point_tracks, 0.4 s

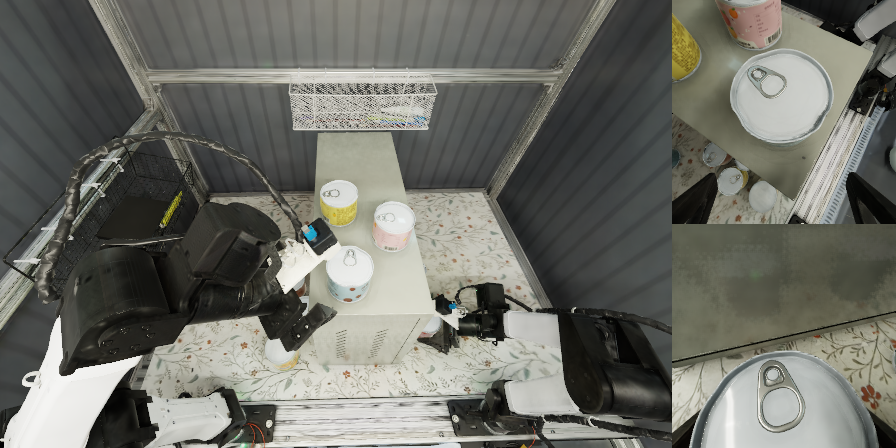R 239 272 761, -87 13 48, 24 -74 63, 90. L -36 100 420, 58 16 80, 55 65 -52, 91. Camera 794, -1 -63 -77
0: (470.6, 324.9, 0.703)
1: (421.8, 342.9, 0.727)
2: (423.6, 304.2, 0.796)
10: (246.4, 292.8, 0.324)
11: (331.9, 319.9, 0.391)
12: (295.2, 263.1, 0.449)

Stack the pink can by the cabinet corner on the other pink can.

0: (470.6, 324.9, 0.703)
1: (422.3, 332.2, 0.745)
2: (423.2, 313.5, 0.778)
10: (246.4, 292.8, 0.324)
11: (332.1, 320.0, 0.391)
12: (295.1, 263.0, 0.449)
